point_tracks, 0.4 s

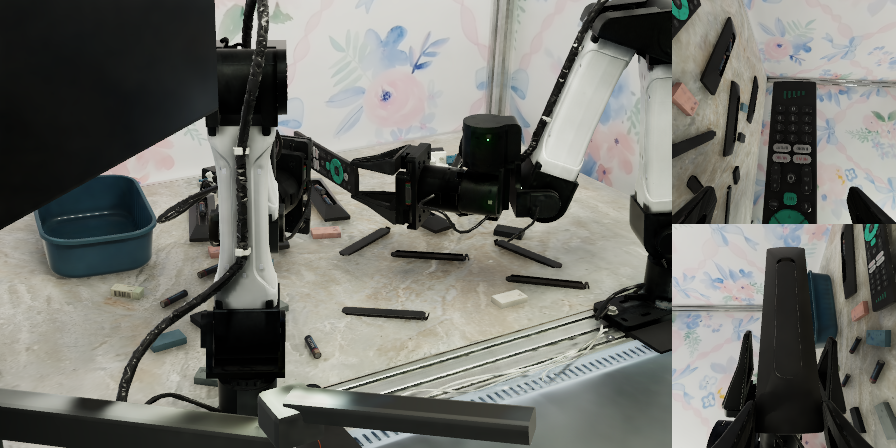R 34 -60 1341, -92 -13 36, 4 91 41, 43. L -45 -70 1377, 34 -30 89, 2 -94 -33, 83. Camera 639, 1 -92 -40
0: (447.1, 189.5, 1.297)
1: (360.8, 157.3, 1.328)
2: (362.0, 201.1, 1.354)
10: (269.0, 197.4, 1.270)
11: (303.7, 137.0, 1.360)
12: (303.3, 208.6, 1.393)

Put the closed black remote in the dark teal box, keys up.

0: (445.0, 184.9, 1.295)
1: (360.1, 153.3, 1.328)
2: (359.6, 189.8, 1.349)
10: (278.4, 182.3, 1.285)
11: (314.1, 118.8, 1.368)
12: (313.3, 188.8, 1.408)
